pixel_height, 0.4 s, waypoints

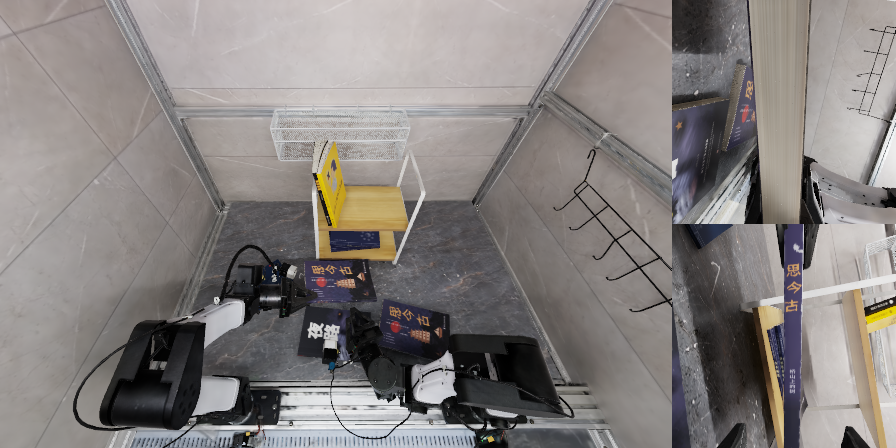R 45 678 240, -39 9 92, 19 -97 18, 48. L -66 665 292, 97 22 12, 20 -96 19, 12. Camera 801, 0 76 65, 100 0 0

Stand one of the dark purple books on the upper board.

R340294116500499500501 L312297136500500500488
